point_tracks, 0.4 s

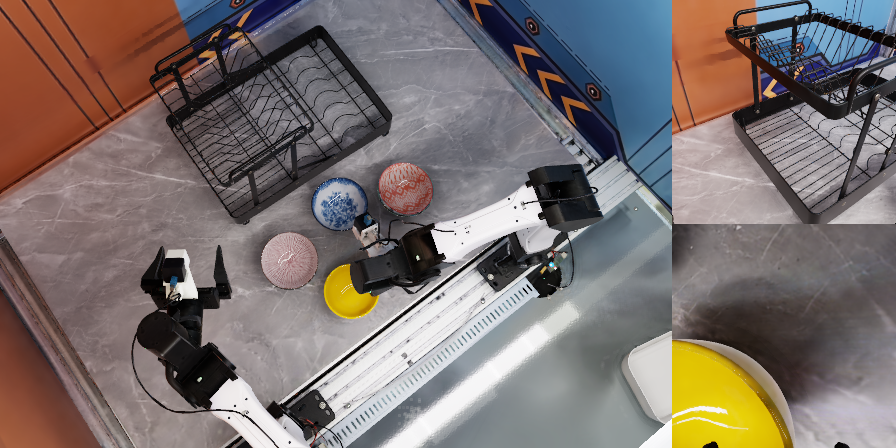R 73 98 1379, -31 15 94, 85 -40 35, 44. L -250 52 1185, -2 -88 47, 100 -3 0, 93. Camera 1426, 0 -28 -96
0: (396.3, 268.1, 1.266)
1: (359.0, 280.5, 1.368)
2: (385.8, 266.6, 1.390)
10: (184.4, 320.9, 1.128)
11: (223.1, 253.5, 1.185)
12: (156.8, 255.3, 1.185)

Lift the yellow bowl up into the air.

0: (393.1, 269.4, 1.288)
1: (357.8, 281.3, 1.391)
2: (383.8, 267.4, 1.412)
10: (184.5, 320.8, 1.128)
11: (223.1, 253.5, 1.185)
12: (156.8, 255.3, 1.185)
